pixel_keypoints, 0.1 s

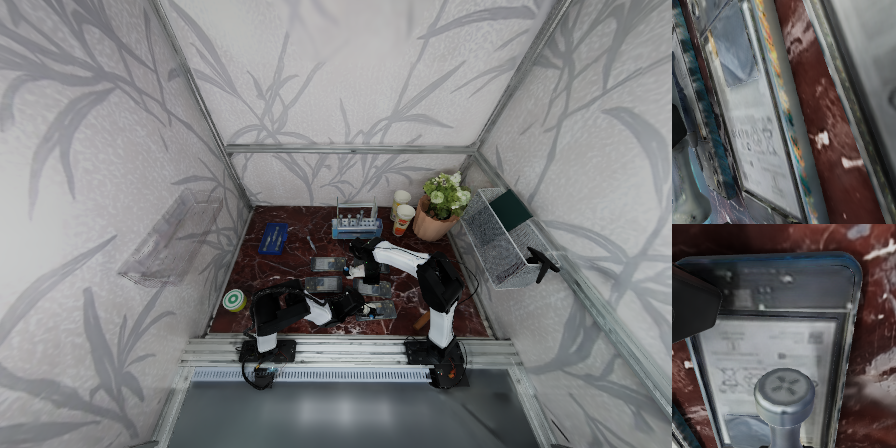R 152 251 888, 10 68 73, 12 -73 67, 13. L 85 295 889, 41 -15 90, -31 91 29, 4. Camera 895, 0 -63 -77

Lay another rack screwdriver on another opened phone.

R536567500536593503536586494 L509622502518603501519600505
